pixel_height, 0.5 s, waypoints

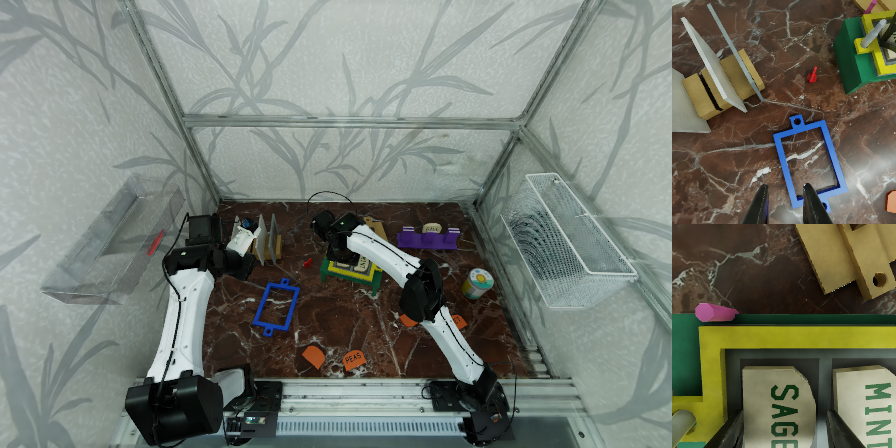R 40 785 502, 12 95 30, 96 -4 -28, 52. L -231 653 405, 25 82 51, 90 0 -44, 22. Camera 886, 1 77 64, 100 -1 0

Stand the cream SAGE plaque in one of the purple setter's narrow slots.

R346256111502500503499 L251262233500500500501
